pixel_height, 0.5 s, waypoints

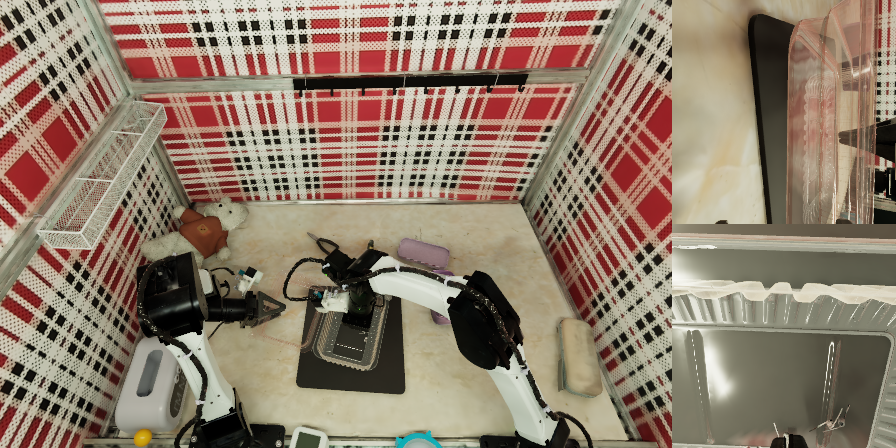R 29 852 415, -7 100 -1, 25 3 97, 3. L -176 850 452, 91 39 17, 41 -91 -11, 47. Camera 899, -2 75 66, 100 3 0

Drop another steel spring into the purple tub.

R356317073504500504498 L278311049500500500501
